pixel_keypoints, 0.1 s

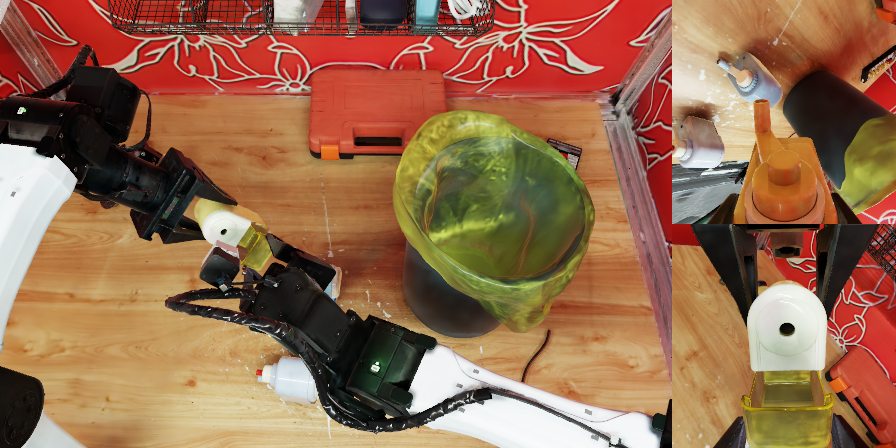R -90 43 644, -49 -49 72, 56 -81 -17, 47. L -156 -10 673, 66 33 68, 58 -80 -17, 45. Camera 838, -2 -47 -89

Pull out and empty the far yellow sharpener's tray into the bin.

R470637498421562492430541504 L296433497386475504378493493
